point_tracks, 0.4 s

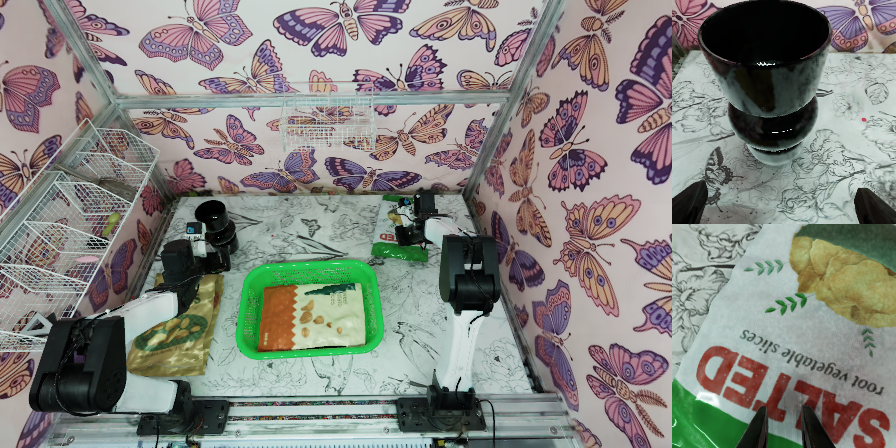R 222 45 1051, -17 18 97, 96 -17 20, 23. L -366 73 920, -1 -38 92, 100 -1 0, 93. Camera 888, -1 -63 -77
0: (417.6, 231.9, 0.935)
1: (396.5, 238.7, 1.046)
2: (408.5, 236.4, 1.055)
10: (193.9, 270.3, 0.809)
11: (230.1, 248.9, 0.921)
12: (191.4, 249.2, 0.920)

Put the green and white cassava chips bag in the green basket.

0: (420.1, 226.0, 0.936)
1: (399.7, 229.7, 1.051)
2: (411.4, 227.1, 1.058)
10: (190.8, 262.7, 0.800)
11: (226.4, 236.9, 0.905)
12: (186.6, 238.1, 0.904)
